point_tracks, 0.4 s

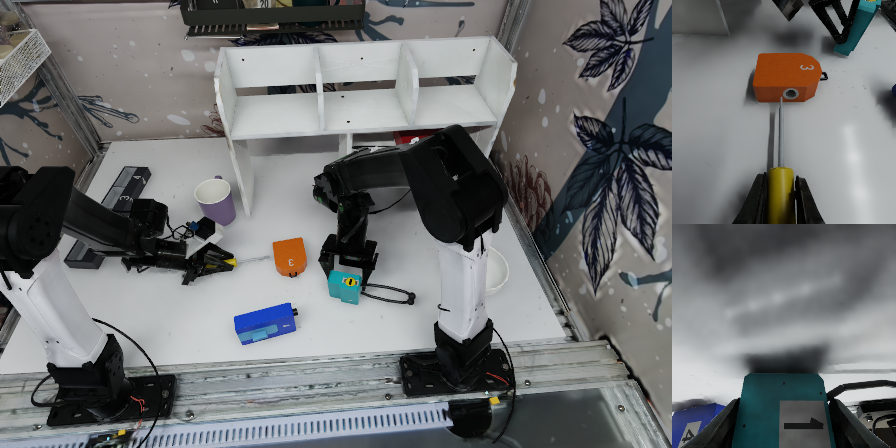R 22 119 787, -7 90 43, 97 15 -17, 64. L -240 85 836, 85 19 48, 21 73 -65, 19. Camera 712, -1 -65 -76
0: (351.5, 229.9, 0.735)
1: (327.1, 277.8, 0.794)
2: (366.6, 284.9, 0.780)
10: (169.7, 254.6, 0.778)
11: (227.8, 269.7, 0.823)
12: (227.5, 255.7, 0.848)

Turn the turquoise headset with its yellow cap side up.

0: (351.8, 234.8, 0.740)
1: (333.9, 286.0, 0.785)
2: (354.1, 290.5, 0.777)
10: (169.7, 254.8, 0.778)
11: (227.7, 266.4, 0.829)
12: (227.5, 259.1, 0.842)
